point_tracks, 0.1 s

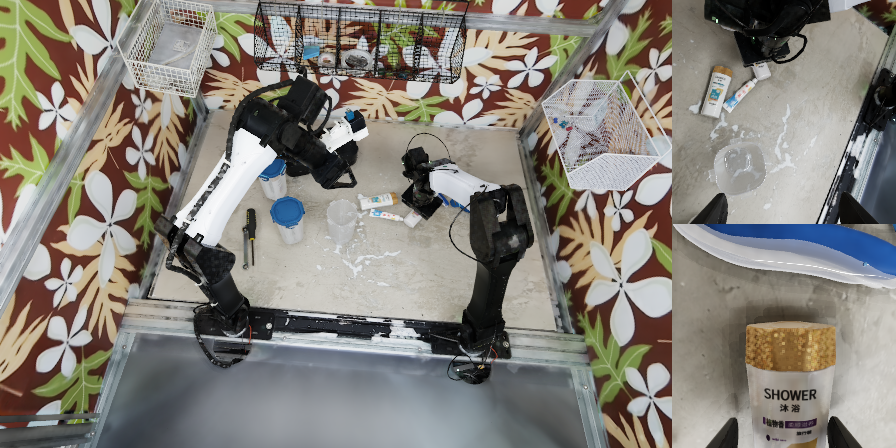R 254 -44 1070, 13 31 94, 74 61 -30, 52. L 20 -107 753, 64 31 70, 40 65 -65, 62. Camera 944, 2 -47 -88
0: (423.2, 194.2, 0.957)
1: (409.7, 202.7, 1.081)
2: (428.6, 216.6, 1.059)
10: (306.5, 148.8, 0.669)
11: (353.5, 185.6, 0.727)
12: (337.8, 164.3, 0.780)

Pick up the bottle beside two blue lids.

0: (423.4, 196.0, 0.960)
1: (411.2, 205.7, 1.082)
2: (427.7, 217.6, 1.063)
10: (312.1, 147.5, 0.667)
11: (359.6, 182.1, 0.724)
12: (345.3, 163.9, 0.773)
